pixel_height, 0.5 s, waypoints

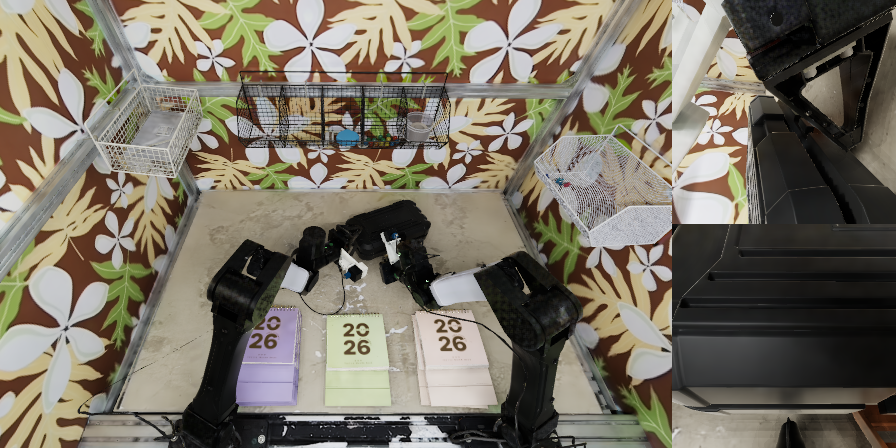R 149 773 487, -31 59 74, 92 0 39, 0. L 62 727 533, 74 22 64, -12 97 -20, 60. Camera 795, 0 78 63, 100 0 0

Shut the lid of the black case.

R385259022500500500500 L340247056494501501501
